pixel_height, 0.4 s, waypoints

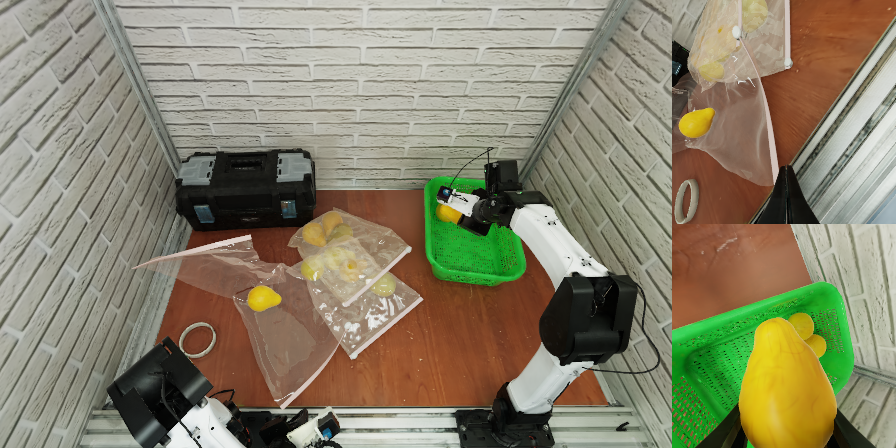R 349 688 593, -5 81 59, 44 -51 74, 53. L -68 811 143, 26 62 74, 56 53 -64, 0. Camera 883, 0 78 63, 100 0 0

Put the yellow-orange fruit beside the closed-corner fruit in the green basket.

R493205179503515500495 L302416072500500500500
